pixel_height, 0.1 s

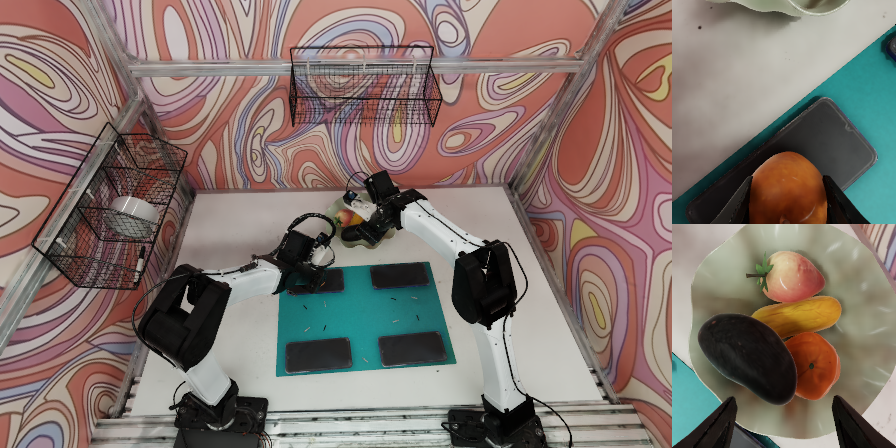R 91 779 604, -21 88 43, 62 -22 75, 69. L -64 840 486, 31 83 46, 83 0 -56, 47. Camera 888, -1 78 62, 100 1 0

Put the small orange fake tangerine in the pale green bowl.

R394246107484464475514 L324257089500497500485
